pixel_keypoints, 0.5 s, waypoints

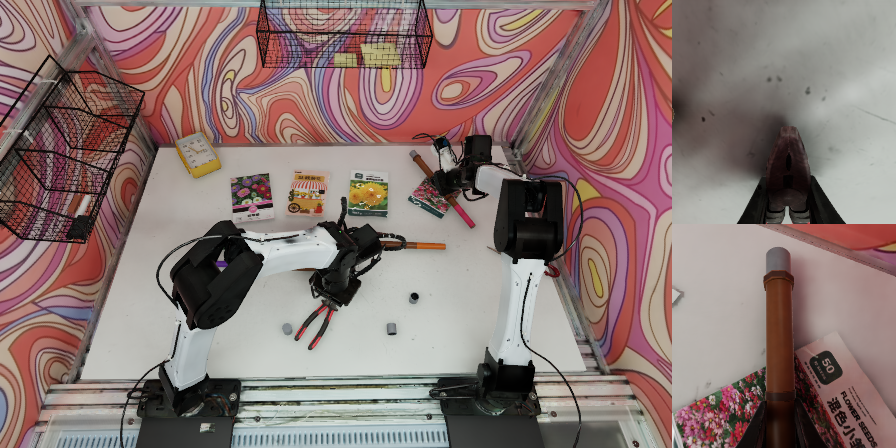R 291 -127 1091, -30 -7 95, 89 -37 25, 19. L -3 175 896, -2 56 83, 84 46 -29, 25. Camera 854, 1 -57 -82

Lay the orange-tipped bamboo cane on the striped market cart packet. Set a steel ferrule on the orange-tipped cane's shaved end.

R626428491592436490608426494 L499573490511618487488597494
